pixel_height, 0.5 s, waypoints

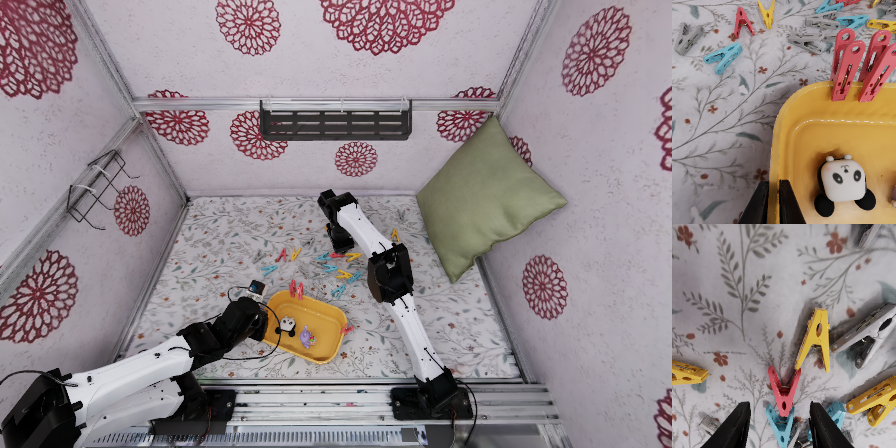R 14 827 594, 4 99 14, 31 12 -94, 42. L -216 813 346, 23 72 65, 94 0 -33, 7. Camera 883, 0 77 64, 100 0 0

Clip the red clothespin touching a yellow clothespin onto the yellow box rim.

R335251038498499498499 L263313070500500500495
